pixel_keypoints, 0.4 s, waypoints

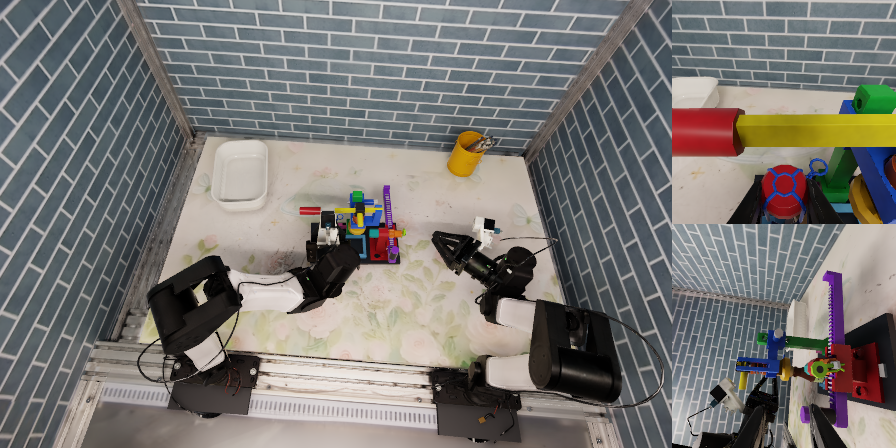R 249 36 854, -74 -55 39, 15 42 89, 31. L -19 5 877, -2 -72 70, 100 -2 1, 30. Camera 911, 2 -51 -86

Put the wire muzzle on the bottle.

R641567506601515507598526500 L497561497502503498486503497
